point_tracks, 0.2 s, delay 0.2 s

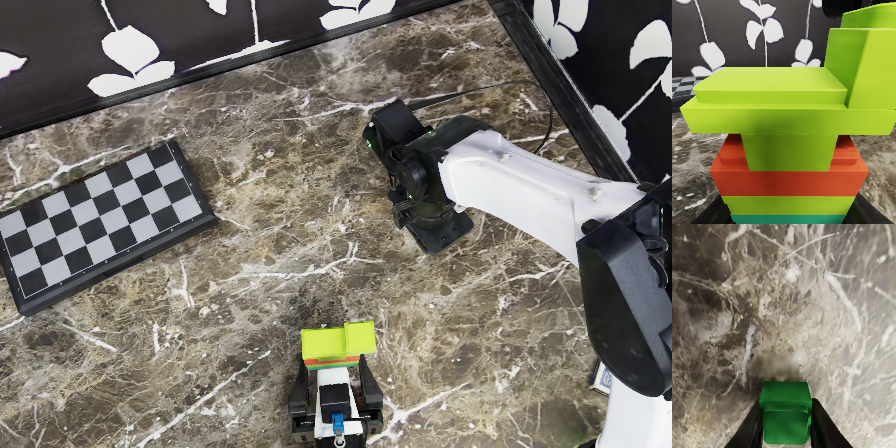R 128 7 803, 12 29 95, 56 77 -31, 31. L -5 165 700, -9 -87 49, 100 -9 3, 63. Camera 763, 0 -39 -92
0: (430.8, 200.9, 0.689)
1: (416.7, 215.2, 0.811)
2: (438.7, 243.1, 0.795)
10: (341.3, 464.1, 0.641)
11: (365.5, 355.6, 0.701)
12: (298.0, 362.0, 0.699)

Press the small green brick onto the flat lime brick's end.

0: (437.0, 194.7, 0.634)
1: (428.9, 224.0, 0.750)
2: (439.3, 234.9, 0.743)
10: (341.3, 464.1, 0.642)
11: (348.7, 357.2, 0.701)
12: (314.9, 360.4, 0.700)
